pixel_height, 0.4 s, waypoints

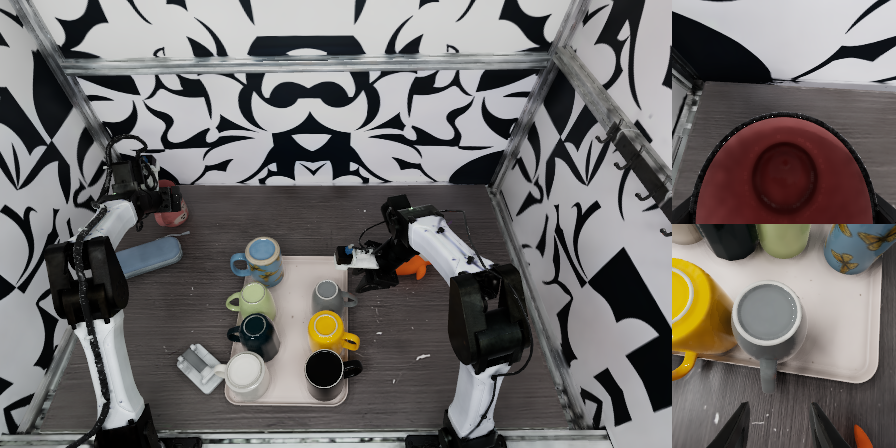R 53 785 456, -57 82 -6, -16 -4 99, 44. L -481 804 731, -5 69 72, 100 1 6, 88. Camera 897, 0 78 62, 100 0 0

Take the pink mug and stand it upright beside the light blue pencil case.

R360285112495500499501 L164198095499500499482
